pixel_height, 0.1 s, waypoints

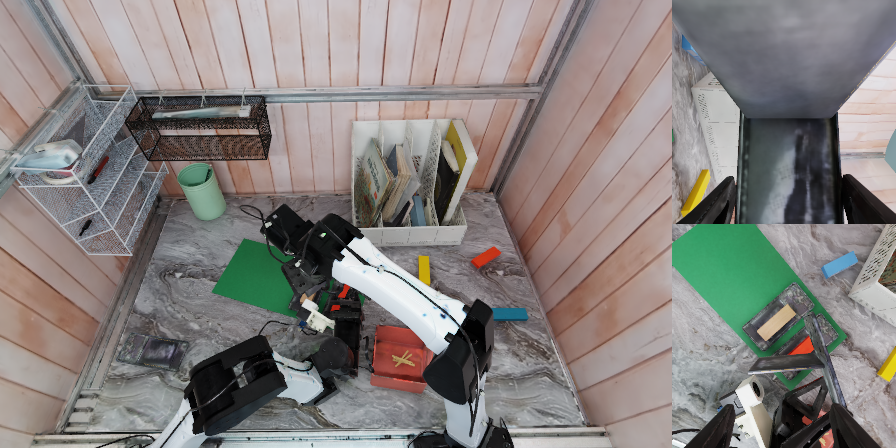R -62 647 398, -9 90 42, 86 -14 49, 65. L 14 734 410, 9 -15 99, -12 -98 -14, 75. Camera 889, -2 78 63, 100 2 0

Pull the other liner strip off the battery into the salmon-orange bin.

R312268232505497497501 L350286155500501500483
